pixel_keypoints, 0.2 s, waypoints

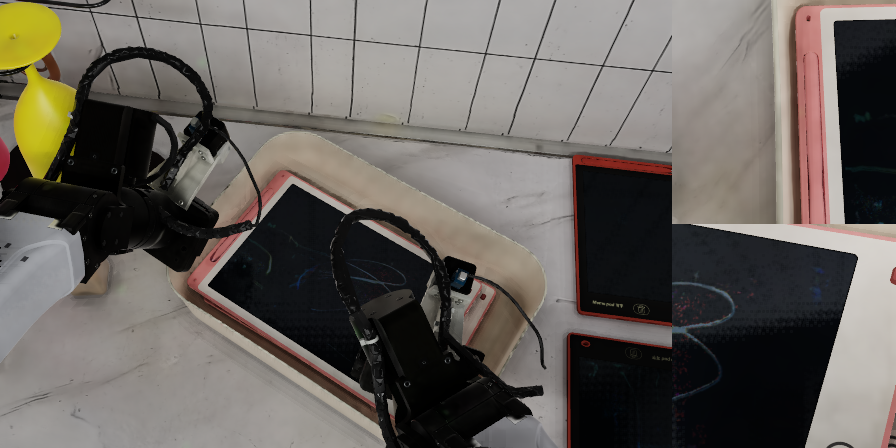R 83 132 778, 3 -14 99, 94 33 1, 70. L -151 -3 799, 31 1 95, 82 50 -27, 3. Camera 766, 1 -51 -86

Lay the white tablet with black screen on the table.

R567728484521636482593683489 L309495499377507499365494498
